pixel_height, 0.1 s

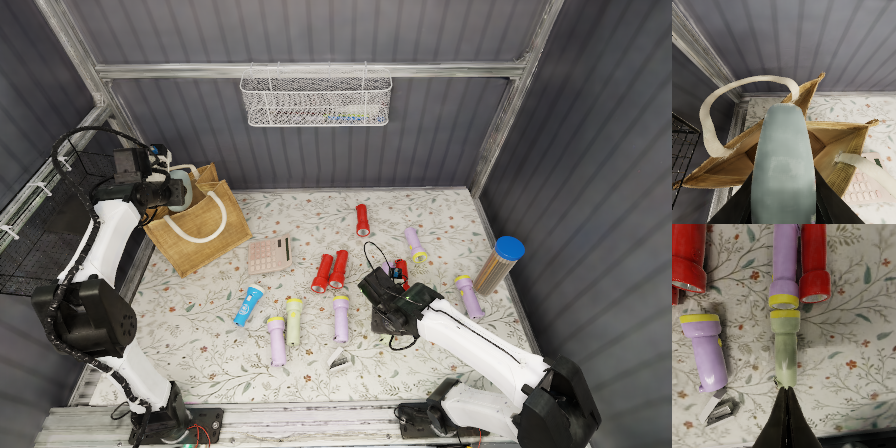R 127 774 325, 4 94 33, 100 -1 -9, 0. L -439 616 626, -5 66 75, 100 4 4, 37. Camera 872, -1 77 64, 100 1 0

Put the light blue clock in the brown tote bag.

R391321098 L177191255500501500463
